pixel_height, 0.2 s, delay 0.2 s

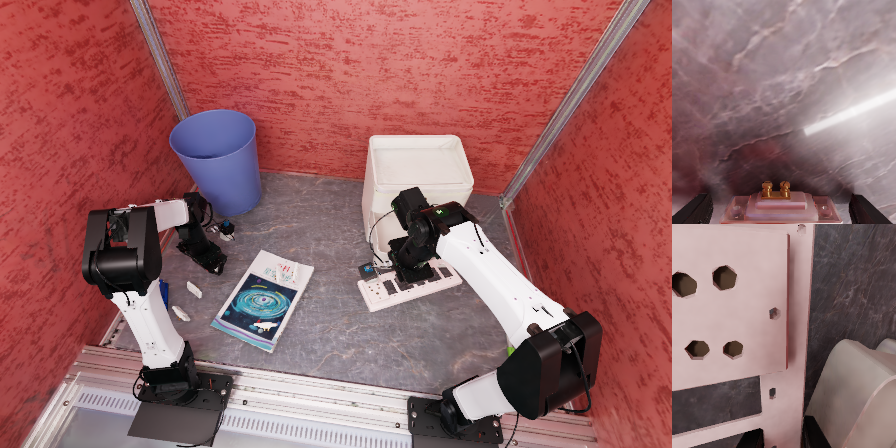R 162 634 361, -12 98 15, -31 -18 93, 20. L -361 805 480, 0 100 -2, 83 -1 -56, 79. Camera 821, 2 78 62, 100 -2 0

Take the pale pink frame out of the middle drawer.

R388300158492476492490 L209265016500500500499
